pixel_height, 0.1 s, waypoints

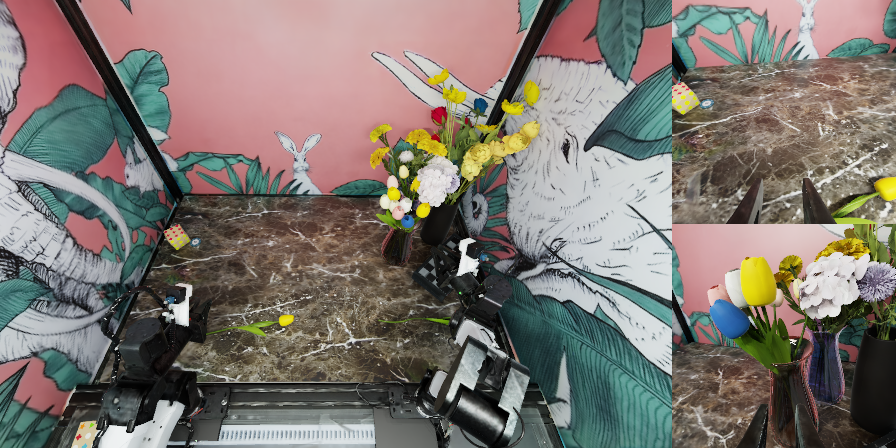R 289 652 445, -42 -3 91, 89 17 41, 19. L -327 702 311, 16 35 92, 98 0 -17, 28. Camera 882, 1 77 63, 100 -2 0

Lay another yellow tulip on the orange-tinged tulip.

R438242253517495486499 L202303180500501501501
